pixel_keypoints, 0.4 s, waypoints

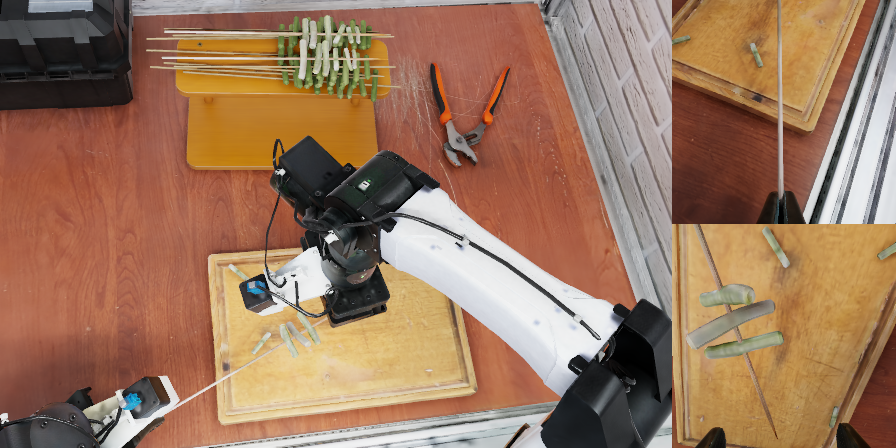R -1 82 765, -14 43 89, -34 -86 37, 59. L -210 223 721, 52 -4 85, 53 80 -29, 1. Camera 872, 10 -40 -91

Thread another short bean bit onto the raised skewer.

R556479528523584522547500530 L222848500320802501313784499
